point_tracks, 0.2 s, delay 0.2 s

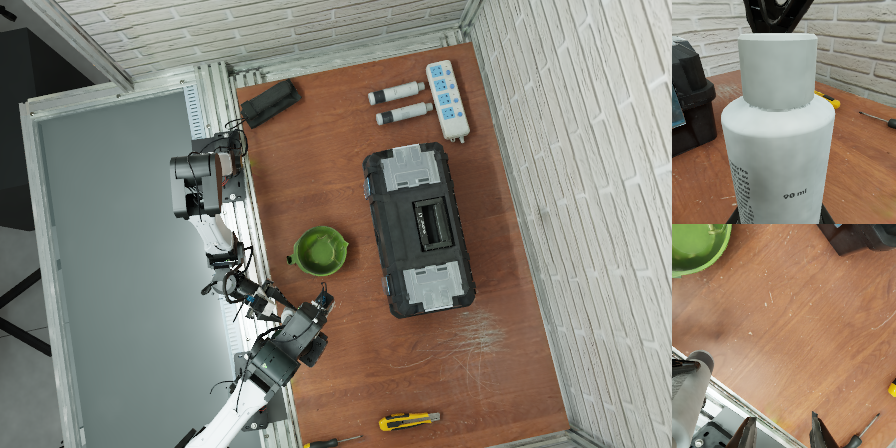R -50 244 1083, 29 2 96, 82 52 -26, 33. L -118 220 1180, 87 49 4, -49 87 -10, 34. Camera 1332, -1 -13 -99
0: (293.4, 344.8, 0.968)
1: (304.2, 326.4, 1.090)
2: (323.1, 339.9, 1.076)
10: (244.7, 290.3, 1.175)
11: (282.2, 324.1, 1.177)
12: (293.3, 304.5, 1.182)

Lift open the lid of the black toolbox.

0: (293.0, 335.3, 0.978)
1: (312.4, 318.3, 1.096)
2: (330.8, 330.9, 1.074)
10: (252.1, 266.3, 1.154)
11: (294.9, 290.9, 1.179)
12: (298.4, 283.4, 1.182)
